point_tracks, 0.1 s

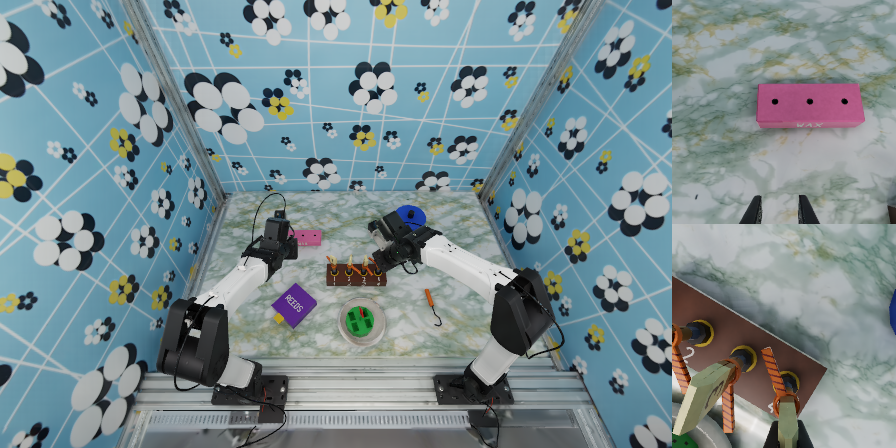R 147 116 878, -19 30 94, 86 -40 31, 8. L -165 65 903, 1 -11 99, 100 0 -1, 21. Camera 884, -1 -62 -78
0: (396.9, 253.0, 0.765)
1: (378.2, 262.4, 0.873)
2: (385.5, 258.4, 0.882)
10: (277.7, 251.5, 0.783)
11: (292.1, 243.9, 0.902)
12: (279.6, 243.9, 0.903)

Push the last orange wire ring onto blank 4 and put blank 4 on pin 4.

0: (396.9, 253.0, 0.765)
1: (376.1, 263.6, 0.871)
2: (387.5, 257.3, 0.884)
10: (277.8, 251.5, 0.783)
11: (292.3, 243.9, 0.903)
12: (279.5, 243.8, 0.903)
